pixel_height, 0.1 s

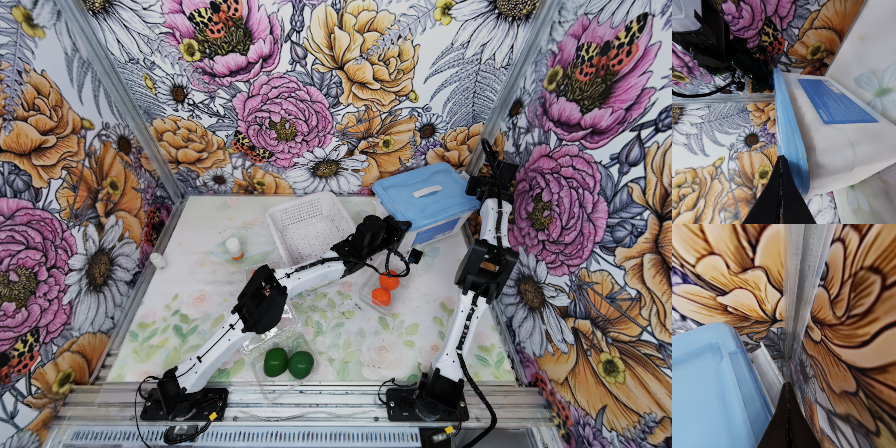R 499 677 769, 16 47 87, 99 -1 -17, 0. L 225 679 571, 79 12 60, -10 99 -7, 0. Camera 867, 1 76 64, 100 -1 0

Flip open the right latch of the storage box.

R476182187499498501500 L407227176497500502500
